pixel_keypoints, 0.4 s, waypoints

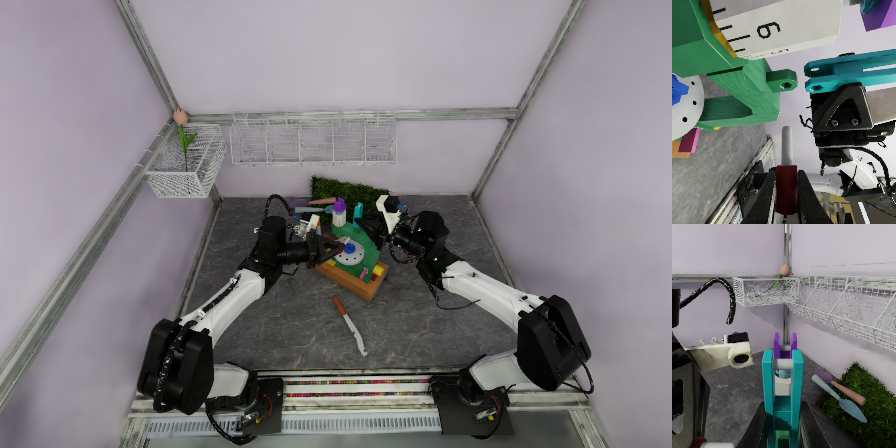R 69 -16 745, -85 -42 32, 53 -66 54, 21. L 7 65 744, 96 -7 28, 20 -50 -84, 13. Camera 888, 0 -63 -78

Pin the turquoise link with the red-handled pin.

R565521505522498507528486501 L459543500504533504501539495
